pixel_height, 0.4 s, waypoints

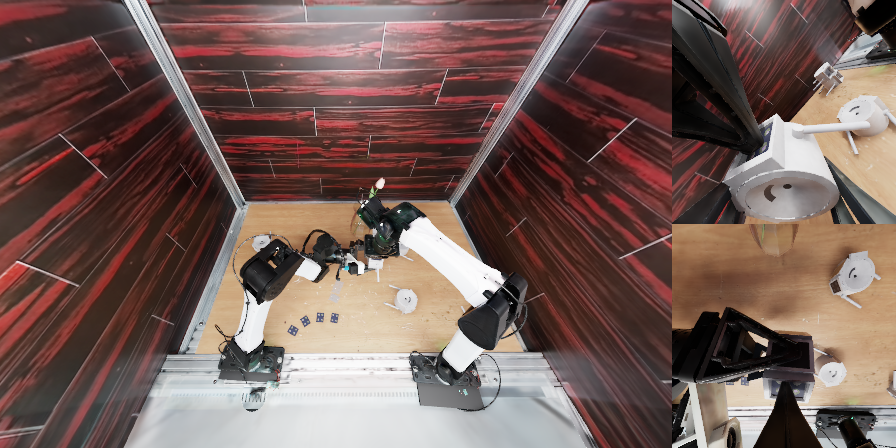R 131 589 344, -2 98 21, 100 3 -4, 0. L 133 637 358, 99 -4 -9, -2 78 -62, 72. Camera 795, 0 78 63, 100 1 0

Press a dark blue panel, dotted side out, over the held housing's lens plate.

R377257192498503498500 L373260134490496507459
